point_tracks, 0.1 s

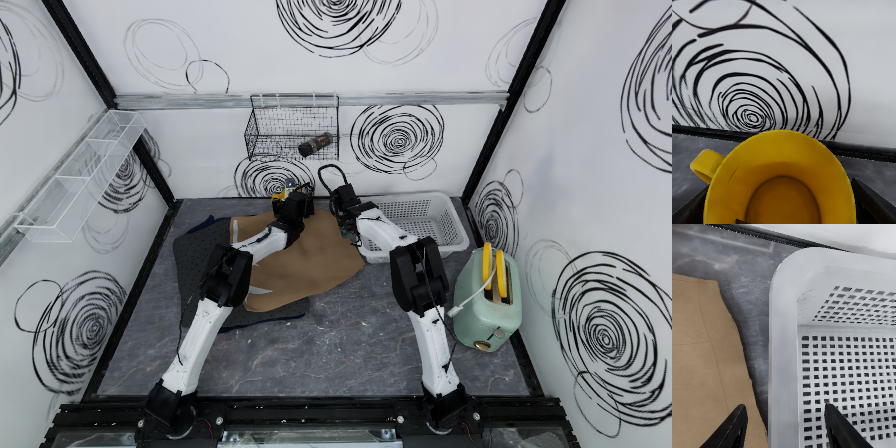R 71 7 1027, 13 8 99, 97 -20 -11, 54. L -156 -86 1122, -16 -50 85, 99 -12 11, 90. Camera 881, 0 -65 -76
0: (355.2, 222.9, 0.909)
1: (346.6, 228.3, 1.031)
2: (368.7, 223.8, 1.023)
10: (294.3, 216.1, 1.020)
11: (307.9, 198.4, 1.128)
12: (277.5, 201.9, 1.116)

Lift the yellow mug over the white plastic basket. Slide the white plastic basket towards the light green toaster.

0: (355.2, 223.2, 0.910)
1: (346.5, 228.8, 1.032)
2: (368.4, 224.2, 1.025)
10: (294.0, 216.3, 1.021)
11: (307.5, 198.5, 1.129)
12: (277.1, 202.1, 1.116)
